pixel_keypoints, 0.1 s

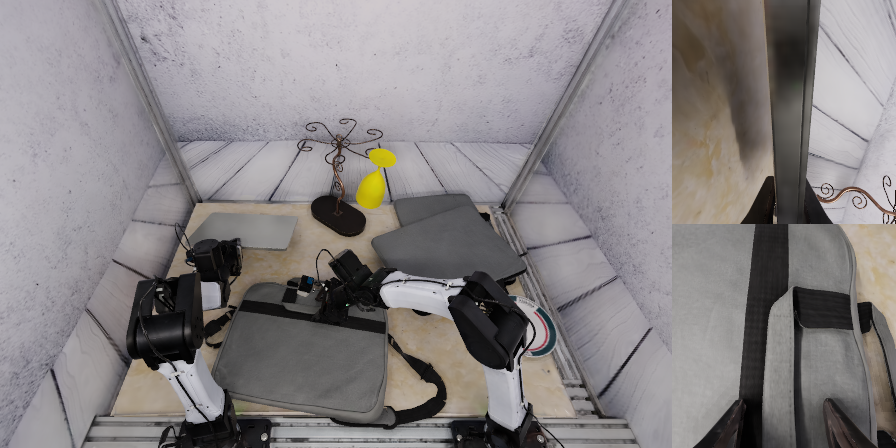R -48 228 884, -65 43 62, 14 -74 66, 54. L -294 59 974, 6 -46 89, 2 -89 -46, 13. Camera 876, 1 -66 -75

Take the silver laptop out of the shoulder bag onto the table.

R516595466482636464488596473 L389565521403528524404537517
